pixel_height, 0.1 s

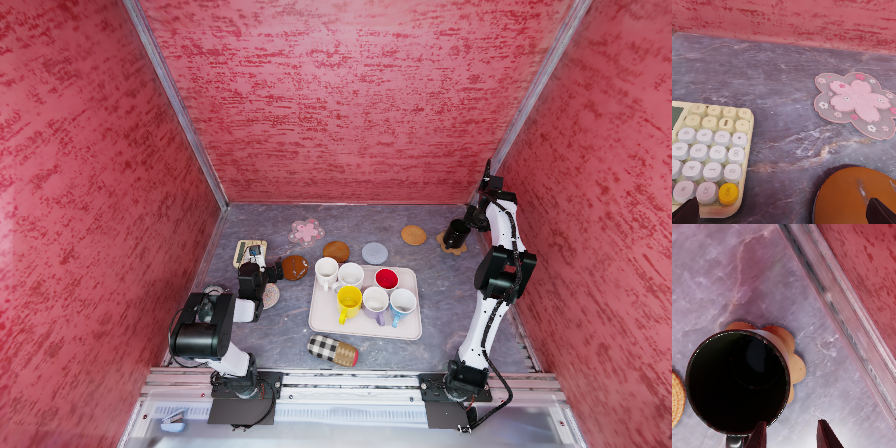R 513 775 642, 21 91 35, 86 0 -51, 29. L -257 843 533, 1 37 93, 100 -9 2, 95. Camera 928, 0 76 64, 100 0 0

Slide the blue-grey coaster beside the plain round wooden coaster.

R470226152502487499506 L267261085
